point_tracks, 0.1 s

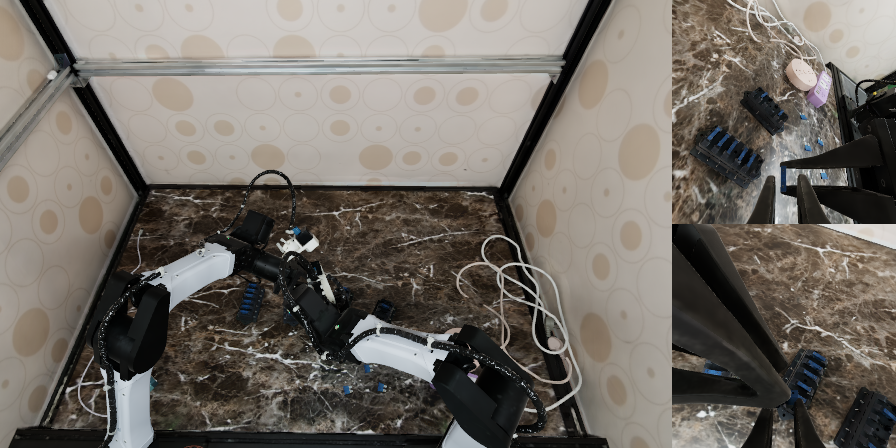R -26 174 897, -7 -17 98, 96 -27 2, 16. L -47 141 894, 89 40 22, 10 30 -95, 15. Camera 929, -1 -62 -79
0: (327.2, 322.0, 0.779)
1: (317.0, 302.3, 0.896)
2: (332.1, 298.1, 0.897)
10: (266.4, 265.8, 0.867)
11: (315.7, 289.3, 0.877)
12: (314.9, 282.5, 0.911)

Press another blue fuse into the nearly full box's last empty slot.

0: (327.2, 322.0, 0.779)
1: (318.3, 302.0, 0.896)
2: (330.8, 298.5, 0.897)
10: (272.9, 269.7, 0.871)
11: (321.8, 293.4, 0.883)
12: (320.5, 286.2, 0.917)
